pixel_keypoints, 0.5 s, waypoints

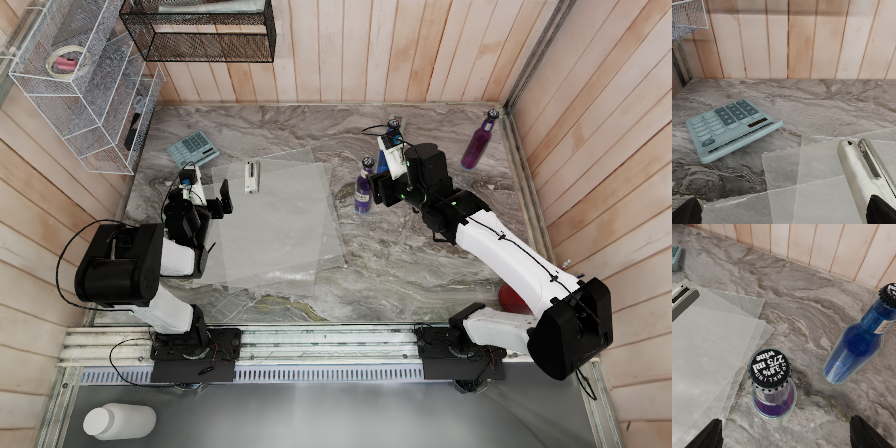R 106 -117 853, -40 -41 82, 88 -43 21, 70. L -330 -100 970, -2 -78 63, 100 -2 1, 95. Camera 924, 0 -46 -89

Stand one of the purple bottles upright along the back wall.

R575447493527433493558409493
